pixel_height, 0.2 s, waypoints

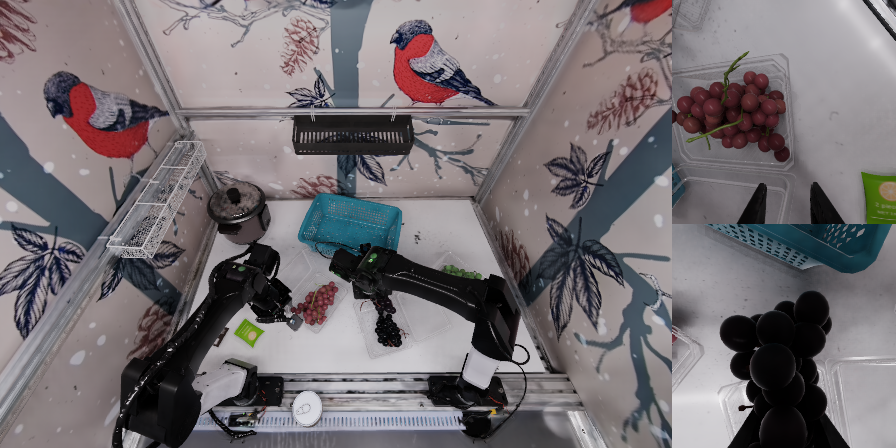R 107 739 371, 18 91 37, 98 -21 4, 30. L -146 750 310, 33 94 7, -63 27 -73, 26. Camera 880, 0 77 64, 100 0 0

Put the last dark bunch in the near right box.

R377299147523535501493 L286309130500500500501
